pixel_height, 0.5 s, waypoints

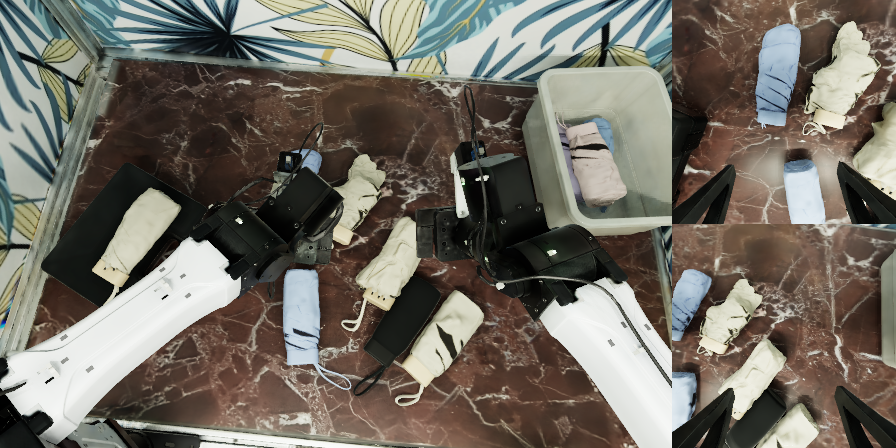R 174 596 209, -7 87 49, 99 2 11, 93. L -72 638 209, 0 91 42, 99 5 -11, 93. Camera 764, 0 95 32, 100 0 0

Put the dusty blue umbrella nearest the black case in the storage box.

R400254157505505498501 L291182112484527499501
